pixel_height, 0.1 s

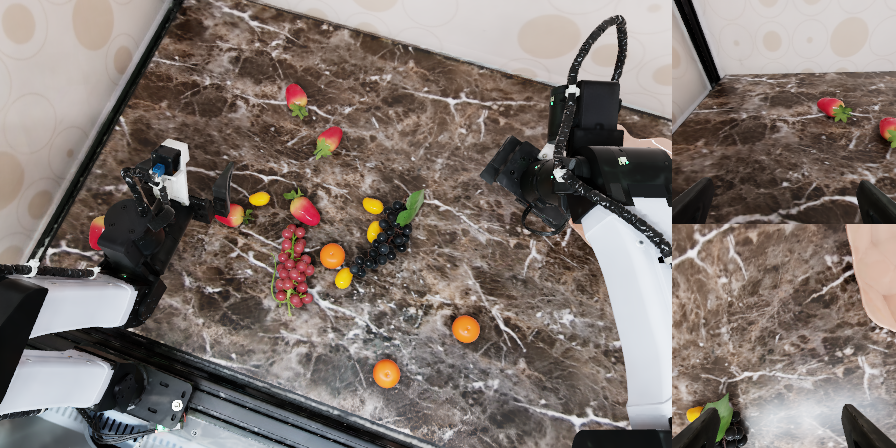R 273 600 239, 6 94 34, 82 15 -56, 83. L -219 642 295, 25 23 94, 96 7 -27, 94. Camera 748, 0 96 28, 100 0 0

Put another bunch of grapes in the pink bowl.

R440213135483507501499 L200162107
